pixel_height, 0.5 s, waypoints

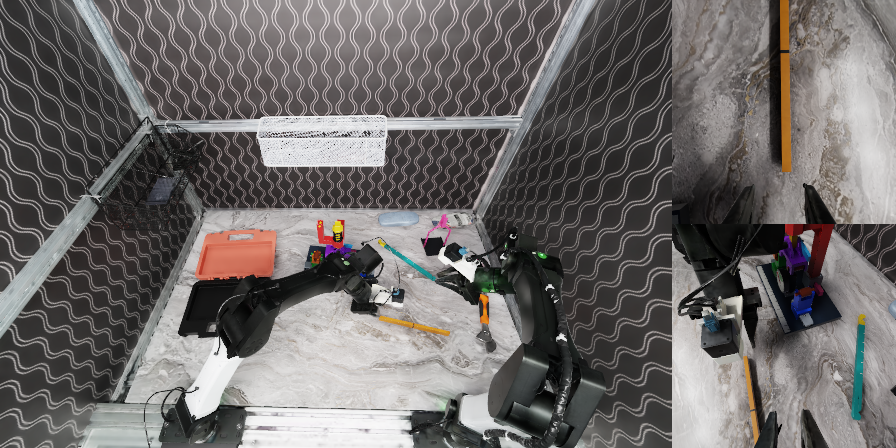R 253 648 375, -69 61 40, 47 -4 88, 16. L 102 809 370, 50 86 -10, -25 3 -97, 34. Camera 870, -2 75 66, 100 3 0

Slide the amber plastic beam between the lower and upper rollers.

R442279222500500500499 L376311055498500503501
